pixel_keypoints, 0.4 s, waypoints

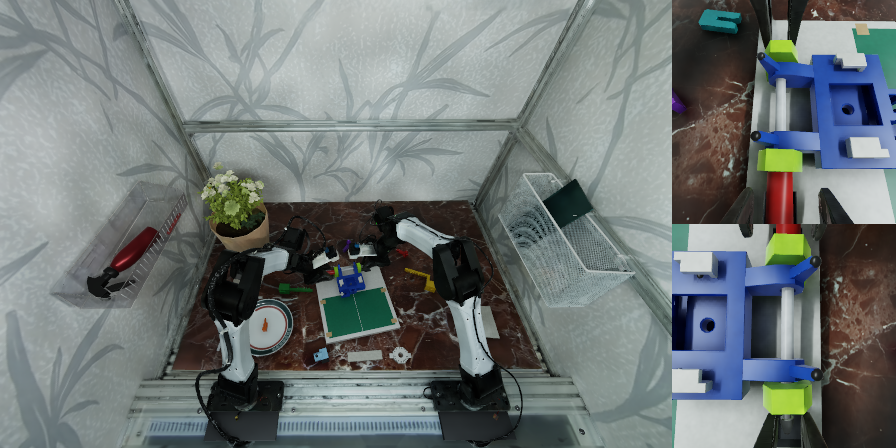R 105 147 996, -49 63 60, -21 -75 62, 15. L -28 171 974, 72 33 61, 20 74 -65, 41. Camera 902, -1 -64 -77

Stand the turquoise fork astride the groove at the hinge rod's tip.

R551530493532564496530556490 L454558439484583448477561460
